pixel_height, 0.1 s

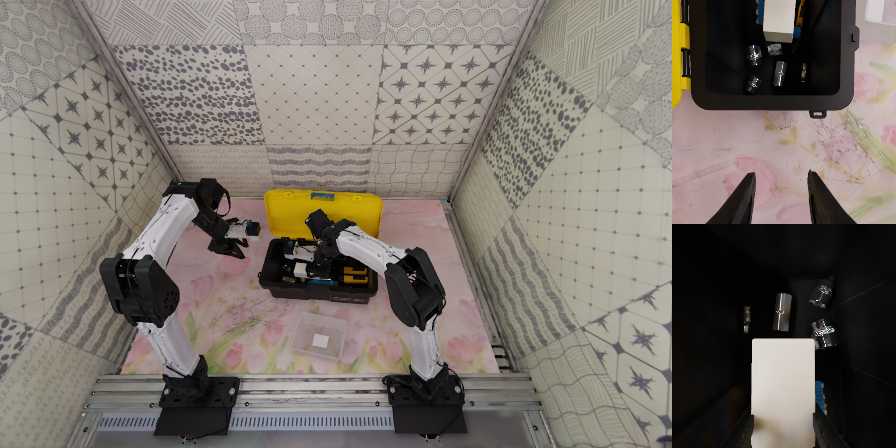R -79 775 448, -42 91 5, 15 2 99, 37. L -283 685 463, 40 91 -5, -9 -1 -100, 40. Camera 882, 0 77 64, 100 0 0

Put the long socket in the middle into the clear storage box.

R321267139502497504495 L245250196499500503499
